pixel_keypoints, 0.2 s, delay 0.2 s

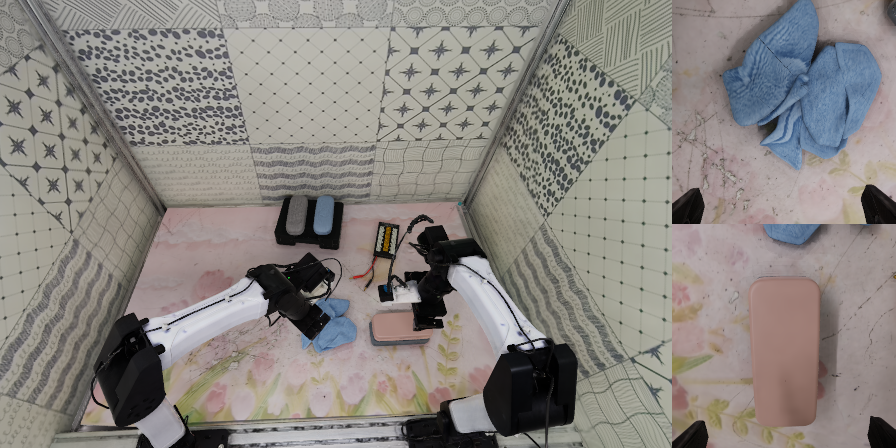R 191 210 788, -21 63 75, -5 -77 64, 92. L -73 229 805, 17 45 87, 74 53 -42, 91. Camera 898, 1 -63 -77

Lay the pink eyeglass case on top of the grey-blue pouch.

R598592498583662496572594501 L457615478490653480456607485
